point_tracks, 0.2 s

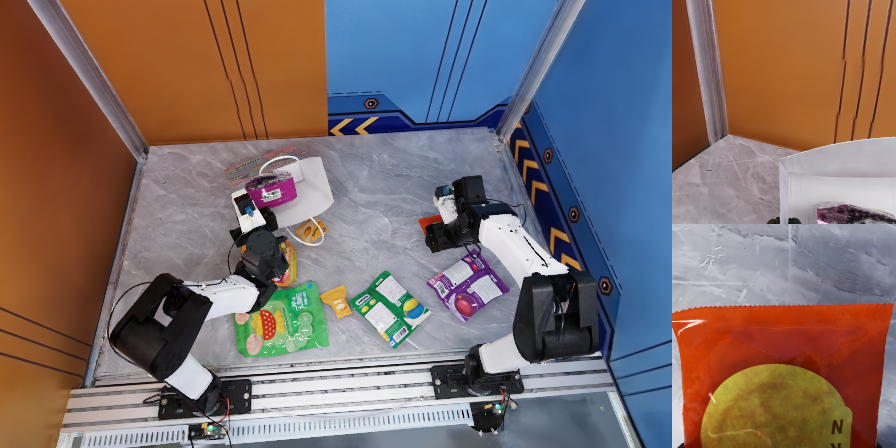R 272 37 983, -10 20 97, 96 -22 14, 75. L -218 -50 889, -49 -77 41, 87 -42 25, 3. Camera 954, -1 -51 -86
0: (463.2, 229.7, 0.866)
1: (426.1, 242.9, 0.977)
2: (460.8, 234.3, 0.990)
10: (262.1, 243.7, 0.840)
11: (245.1, 200.0, 0.891)
12: (235.7, 204.1, 0.886)

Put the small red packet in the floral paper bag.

0: (456.6, 219.8, 0.847)
1: (416.0, 229.1, 0.955)
2: (451.2, 227.6, 0.972)
10: (262.0, 243.7, 0.840)
11: (244.5, 200.3, 0.891)
12: (236.3, 203.9, 0.886)
